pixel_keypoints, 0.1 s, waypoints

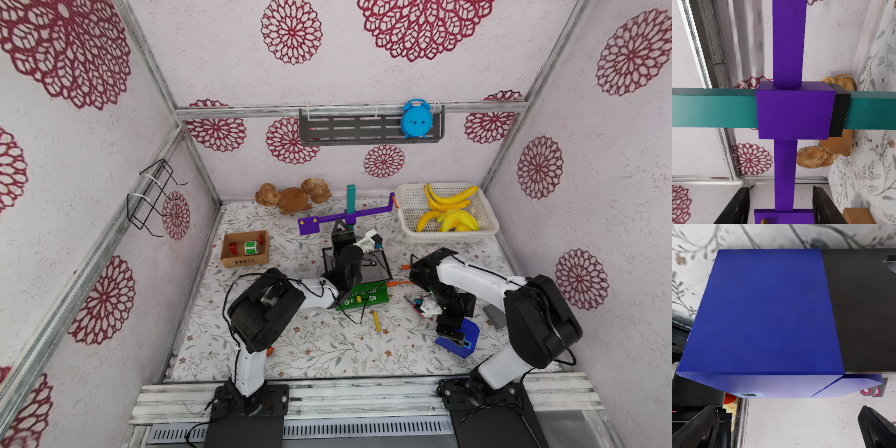R 358 290 775, 53 75 40, 53 -66 54, 90. L 11 12 871, -18 -75 64, 4 65 76, 42. Camera 881, -2 -64 -77

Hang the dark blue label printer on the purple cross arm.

R610618516622686507633631512 L511553499504514496503497504
